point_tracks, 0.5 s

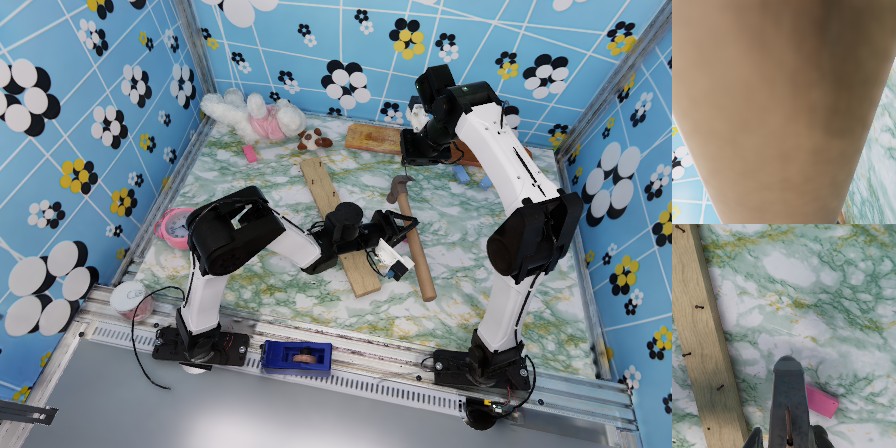R 168 -142 836, -20 25 95, 98 -3 22, 24. L 170 6 849, 93 -19 30, -16 55 82, 35. Camera 851, 2 -54 -84
0: (434.5, 136.3, 0.723)
1: (401.1, 161.3, 0.831)
2: (419.4, 161.5, 0.841)
10: (362.1, 236.7, 0.813)
11: (405.9, 232.8, 0.872)
12: (413.7, 219.8, 0.827)

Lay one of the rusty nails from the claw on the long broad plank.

0: (427.5, 145.5, 0.754)
1: (402.2, 168.9, 0.866)
2: (410.1, 168.5, 0.870)
10: (362.2, 237.5, 0.813)
11: (407.4, 231.2, 0.863)
12: (411.9, 223.6, 0.837)
